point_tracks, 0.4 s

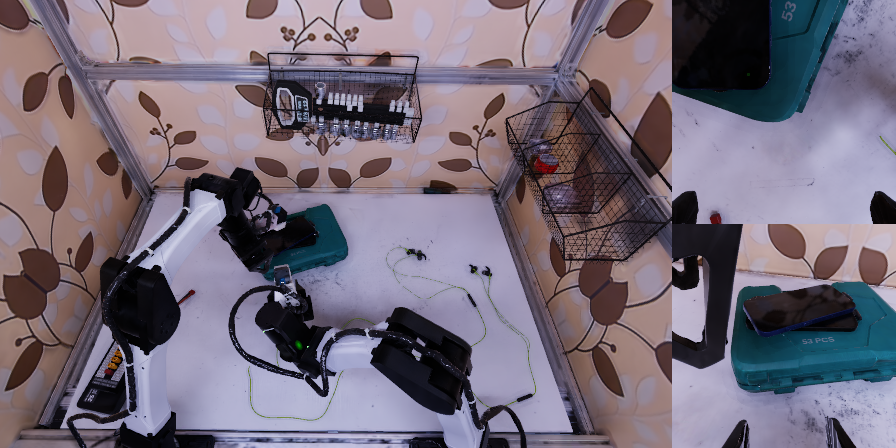R -117 149 887, -18 -53 83, 98 -16 11, 37. L -201 77 907, 11 58 81, 65 58 -50, 92. Camera 890, 0 -64 -77
0: (290.8, 325.0, 0.788)
1: (274.6, 289.1, 0.884)
2: (298.6, 284.7, 0.890)
10: (237.0, 227.6, 0.810)
11: (265.9, 270.7, 0.879)
12: (241.1, 242.1, 0.935)

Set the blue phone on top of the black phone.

0: (290.9, 325.0, 0.788)
1: (274.7, 289.1, 0.884)
2: (298.6, 284.8, 0.890)
10: (233.9, 225.0, 0.797)
11: (264.2, 267.6, 0.869)
12: (239.1, 237.9, 0.923)
